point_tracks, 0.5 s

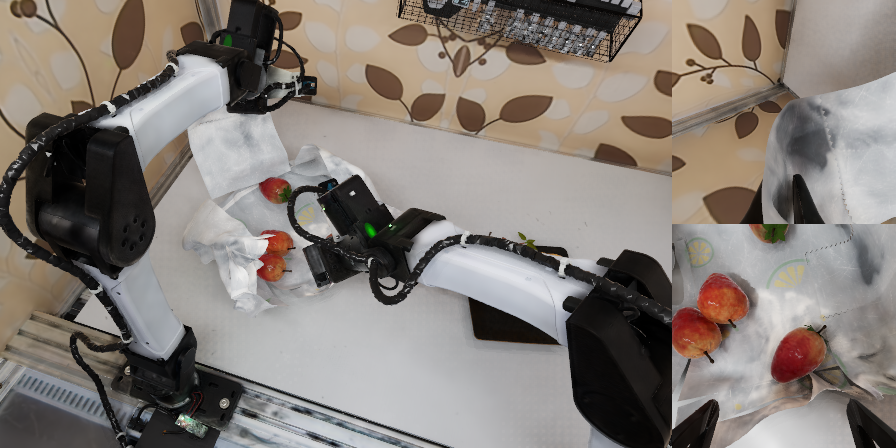R 6 48 734, -28 8 96, 89 -36 29, 92. L -160 -251 779, -18 -25 95, -5 97 24, 13. Camera 710, 0 -60 -80
0: (363.4, 250.9, 0.619)
1: (309.8, 264.9, 0.718)
2: (368.1, 240.1, 0.750)
10: (246.5, 79.9, 0.665)
11: (247.3, 94.0, 0.783)
12: (247.3, 75.1, 0.775)

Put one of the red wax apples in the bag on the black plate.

0: (364.6, 244.1, 0.619)
1: (312.1, 256.6, 0.720)
2: (371.6, 233.5, 0.749)
10: (246.5, 80.1, 0.665)
11: (247.3, 90.3, 0.781)
12: (247.3, 78.7, 0.776)
